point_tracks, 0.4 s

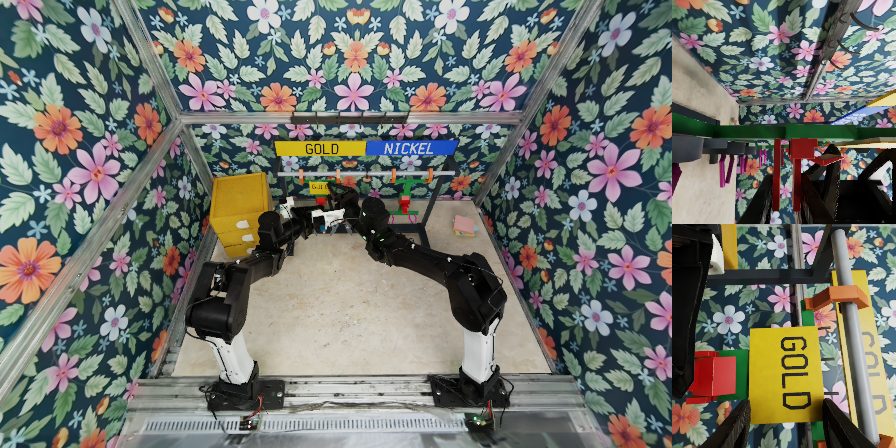R -16 -98 826, -62 -66 44, 6 -59 -80, 51. L -49 -43 867, 76 -53 39, 0 -59 -81, 16. Camera 886, 0 -63 -77
0: (356.4, 217.2, 0.773)
1: (330.2, 199.4, 0.855)
2: (331.2, 183.2, 0.797)
10: (289.2, 230.8, 0.821)
11: (320.1, 206.9, 0.853)
12: (320.6, 214.0, 0.882)

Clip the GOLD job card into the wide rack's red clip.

0: (357.2, 221.6, 0.792)
1: (331.6, 203.9, 0.873)
2: (332.3, 189.3, 0.821)
10: (289.2, 230.8, 0.821)
11: (320.2, 208.3, 0.859)
12: (320.5, 212.7, 0.876)
